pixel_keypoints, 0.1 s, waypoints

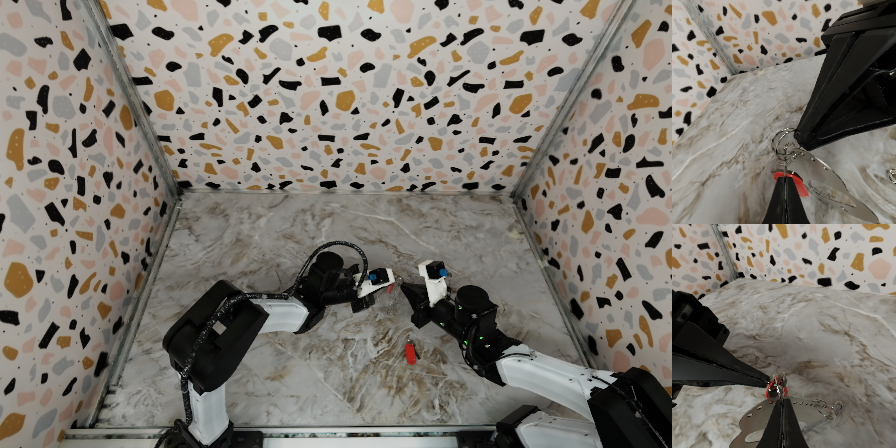R 164 150 841, -61 -39 69, 79 -31 52, 2. L 119 143 856, 90 -5 42, 21 91 -35, 2. Camera 875, 2 -64 -77

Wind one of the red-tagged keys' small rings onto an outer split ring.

R611637501568596504572591499 L507594492552590500550581495
